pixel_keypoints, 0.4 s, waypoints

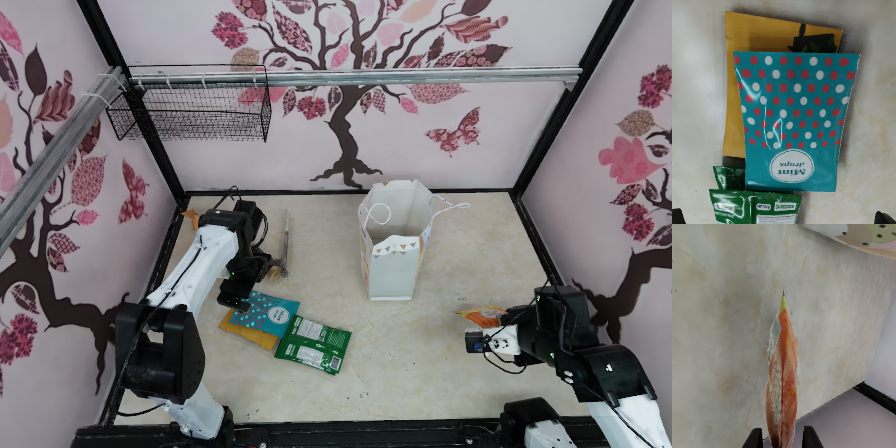R 342 204 731, -8 2 100, -13 -99 1, 21. L -197 160 830, 0 65 76, 28 -73 62, 93. Camera 884, 0 -64 -76

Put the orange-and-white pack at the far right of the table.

R689578662664564639665544632 L405559499427571502404637497
